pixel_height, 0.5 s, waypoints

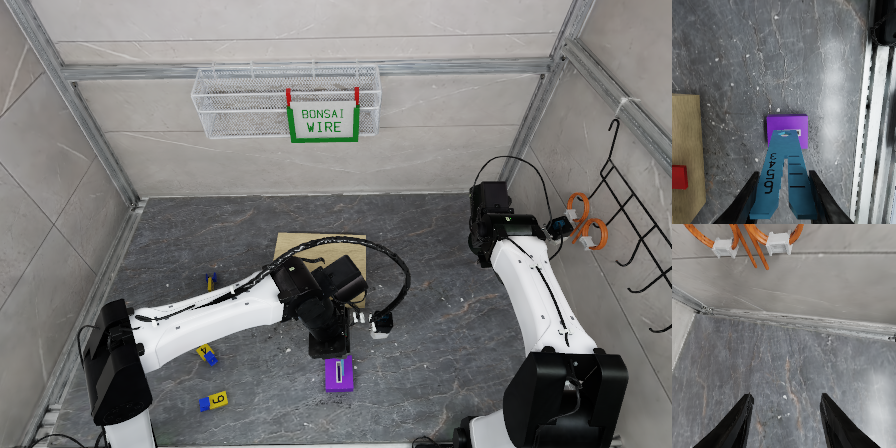R 360 646 458, 61 73 32, 25 20 -95, 56. L 2 725 313, 28 96 2, 1 2 -100, 37. Camera 885, -1 76 65, 100 1 0

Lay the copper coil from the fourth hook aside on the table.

R553251257515508452500 L338347154498499504463
